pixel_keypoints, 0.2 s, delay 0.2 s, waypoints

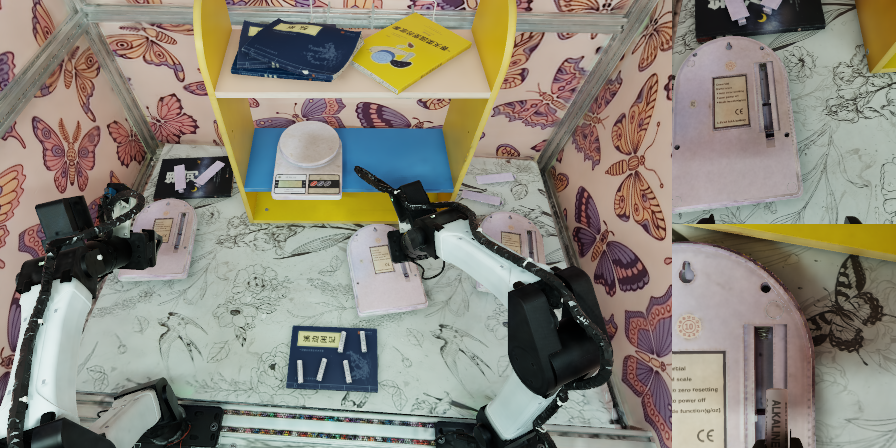R 159 55 889, 0 17 99, 99 -14 2, 10. L -374 32 769, 5 -16 99, 100 4 -4, 60. Camera 848, -1 -57 -82

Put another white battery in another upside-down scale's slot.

R579523506562535504570533505 L270546500330526500287523500
